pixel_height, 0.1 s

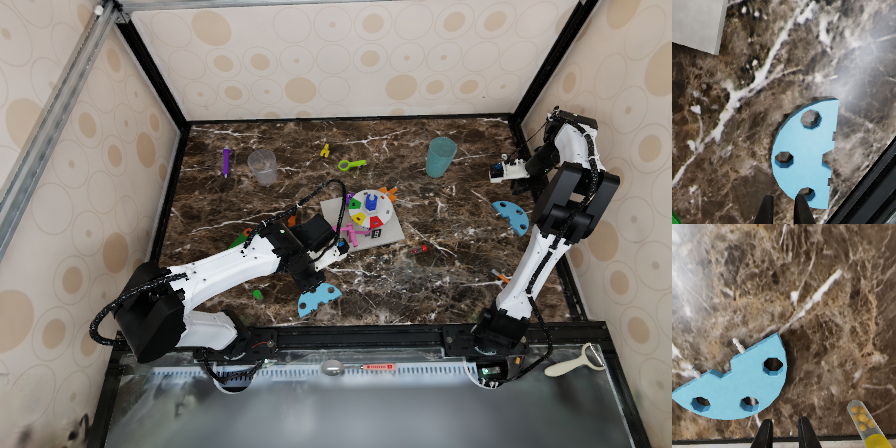R 491 846 557, -13 99 0, 1 0 100, 17. L -75 839 294, 17 98 6, 49 -3 -87, 13. Camera 923, -2 88 47, 100 2 0

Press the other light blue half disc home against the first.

R516189076500500500499 L306282077499498506501
